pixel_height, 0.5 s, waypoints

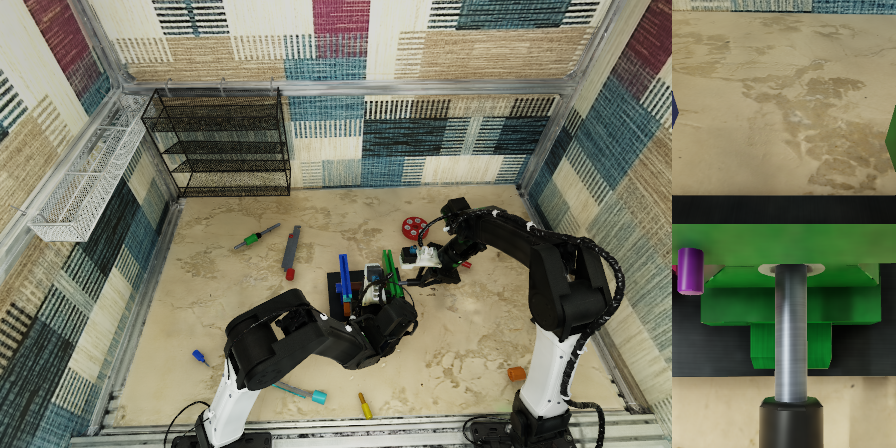R 208 803 505, -49 87 -5, -7 1 100, 18. L 69 786 485, -8 26 96, 100 1 8, 12. Camera 872, -1 76 65, 100 1 0

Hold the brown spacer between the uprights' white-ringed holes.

R420280070501499501490 L368284086500500500497
